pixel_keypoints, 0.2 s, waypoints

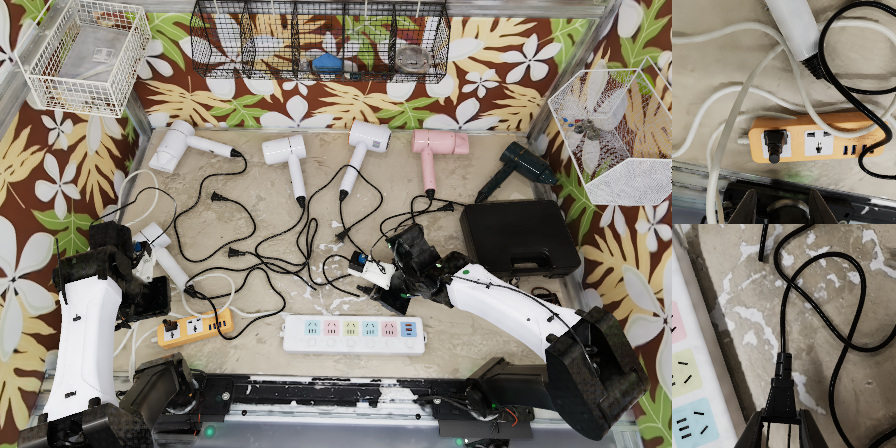R 89 148 876, -45 30 84, 38 -79 49, 24. L -354 171 801, 0 44 90, 98 -20 9, 35. Camera 898, -1 -52 -86

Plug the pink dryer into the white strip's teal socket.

R569573474529603470531591459 L303615475351625479321630490
